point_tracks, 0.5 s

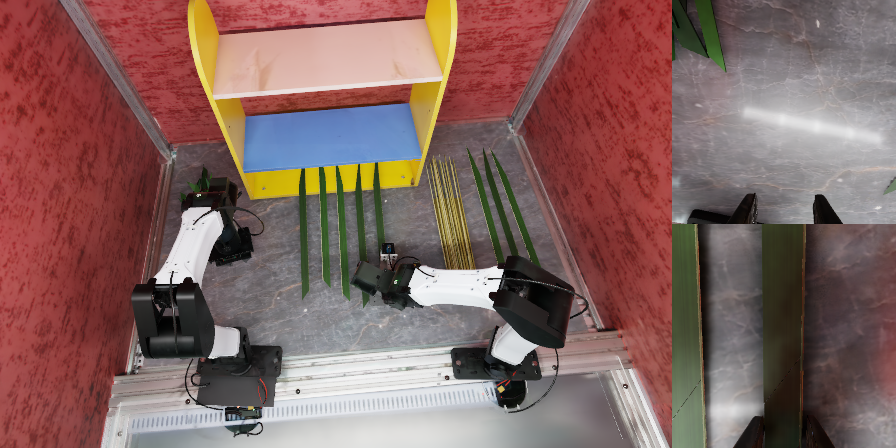R 132 169 991, 2 11 99, 100 -5 -2, 21. L -244 89 942, 0 50 87, 96 -25 14, 30. Camera 968, -2 -48 -88
0: (392.6, 292.1, 0.871)
1: (379.0, 289.5, 0.991)
2: (394.6, 288.8, 0.990)
10: (225.0, 237.0, 0.838)
11: (247.4, 257.2, 0.945)
12: (227.4, 262.6, 0.938)

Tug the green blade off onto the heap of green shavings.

0: (413.5, 304.5, 0.813)
1: (390.4, 301.6, 0.927)
2: (398.2, 301.1, 0.931)
10: (247.6, 249.5, 0.819)
11: (275.9, 259.6, 0.929)
12: (257.3, 268.5, 0.929)
